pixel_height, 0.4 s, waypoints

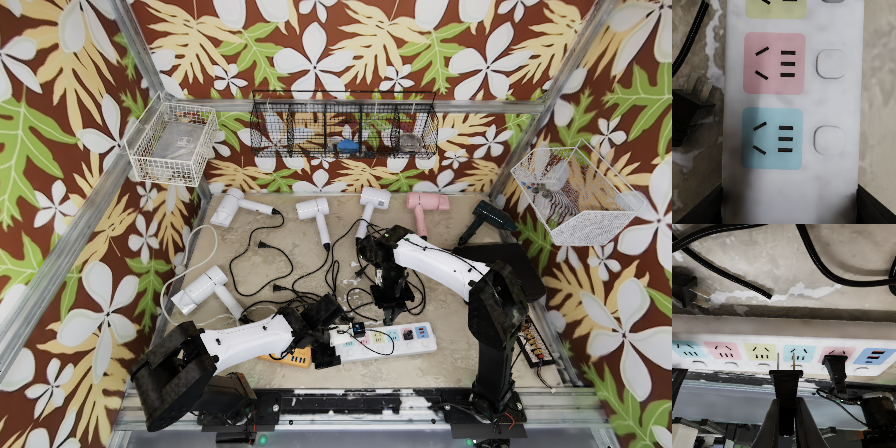R 145 785 305, 3 91 -40, 99 3 13, 13. L -1 860 250, 40 92 6, 14 0 -99, 78. Camera 887, 0 78 62, 100 0 0

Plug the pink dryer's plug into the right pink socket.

R394327093477498493487 L336347025500501500491
